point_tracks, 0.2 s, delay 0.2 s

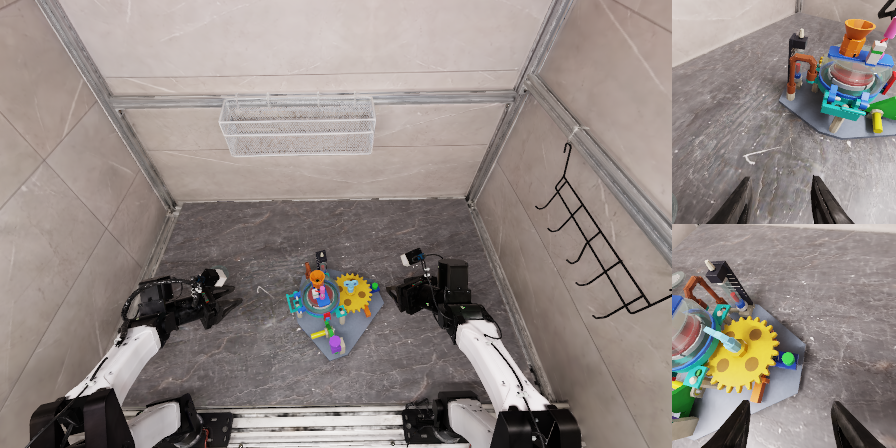R 168 166 839, -51 -8 85, 84 -25 48, 59. L -270 189 831, 73 -15 67, 60 61 -52, 40. Camera 896, -1 -64 -77
0: (434.3, 299.4, 0.736)
1: (387.9, 291.6, 0.820)
2: (409.9, 281.5, 0.858)
10: (185.7, 311.1, 0.751)
11: (238.4, 304.3, 0.816)
12: (228.6, 287.9, 0.847)

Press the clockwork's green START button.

0: (449.1, 305.6, 0.750)
1: (397.5, 302.6, 0.810)
2: (412.0, 279.9, 0.850)
10: (185.6, 311.1, 0.751)
11: (238.3, 304.3, 0.815)
12: (228.5, 287.8, 0.847)
